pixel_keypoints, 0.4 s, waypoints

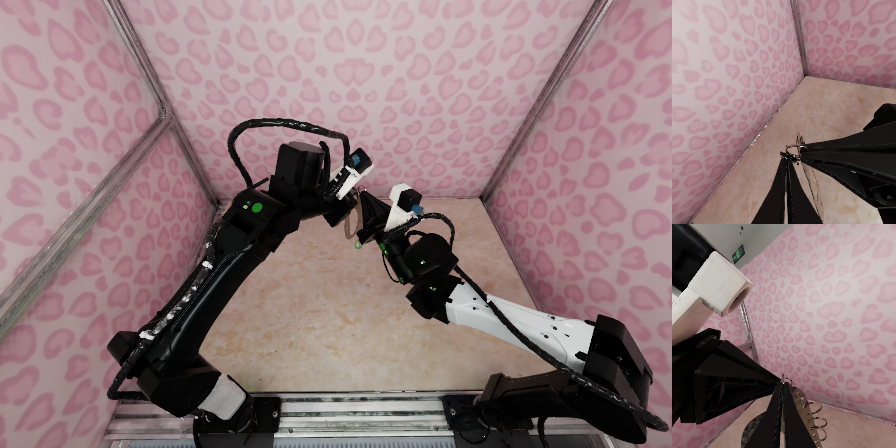R 63 -58 558, -46 -84 29, 82 -27 50, 2. L 33 -68 567, 60 -21 77, 59 77 -25, 2. Camera 800, -1 -64 -77

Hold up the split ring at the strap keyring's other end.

R558531502526462506531459500 L479465500517457502513449499
